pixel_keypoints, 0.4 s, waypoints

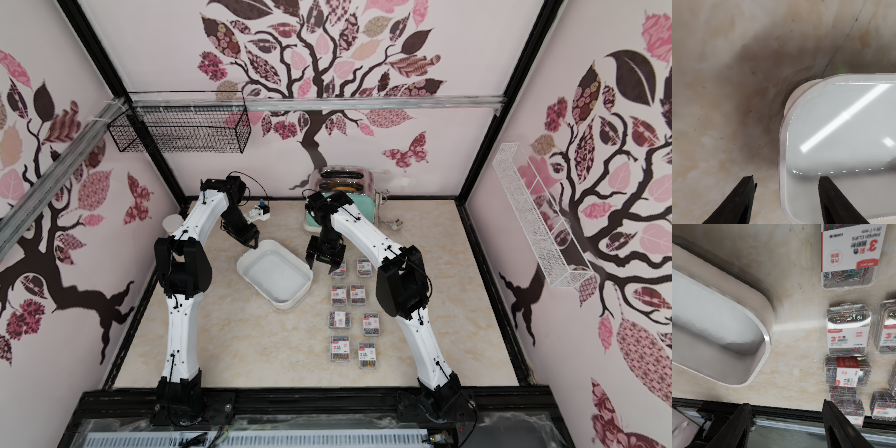R -45 131 880, -23 74 63, 96 29 1, 52. L -287 63 994, 16 65 75, 76 40 -52, 45. Camera 899, -1 -64 -77

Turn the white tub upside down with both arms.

R477547505459575518474596494 L398492498419533501410522496
